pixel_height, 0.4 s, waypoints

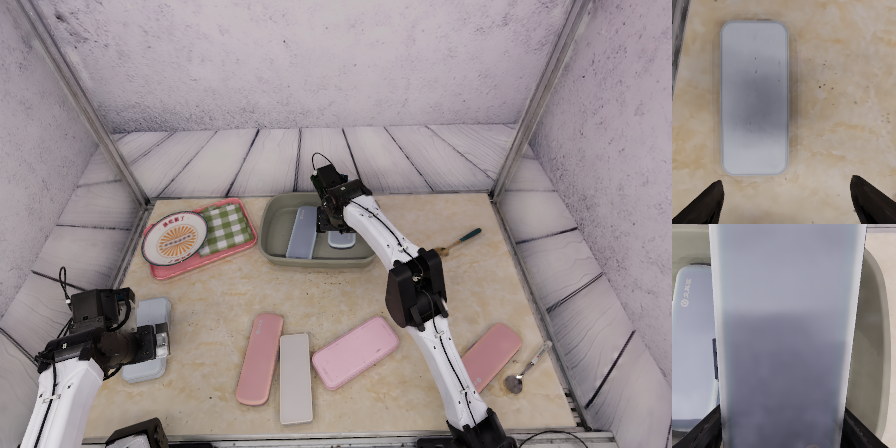R 8 773 652, 3 88 47, 100 -1 -4, 75. L -419 768 317, -10 90 41, 97 0 24, 89. Camera 890, -1 76 65, 100 1 0

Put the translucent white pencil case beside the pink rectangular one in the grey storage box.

R342225118501500500459 L125375115489504497501
